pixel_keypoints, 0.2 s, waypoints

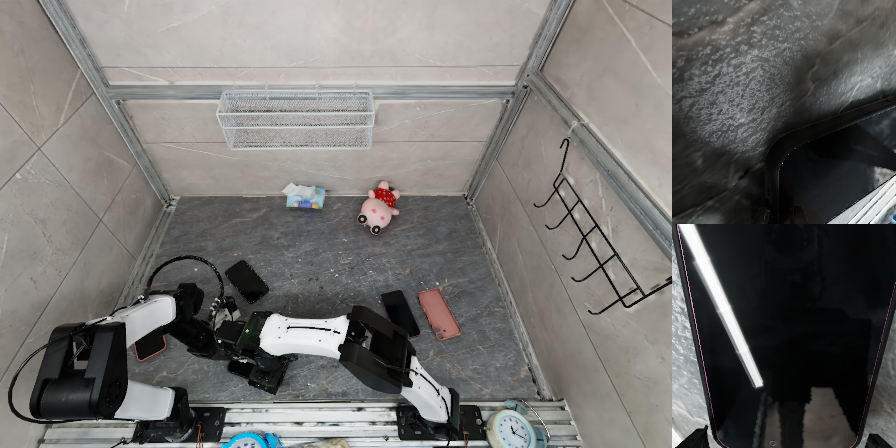R -149 371 807, 1 65 76, 31 -73 61, 72. L -281 347 838, 52 67 53, 80 -16 -58, 12. Camera 888, 0 -64 -77

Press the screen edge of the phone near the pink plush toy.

R434695500435744503449694498 L360660504397693507390693502
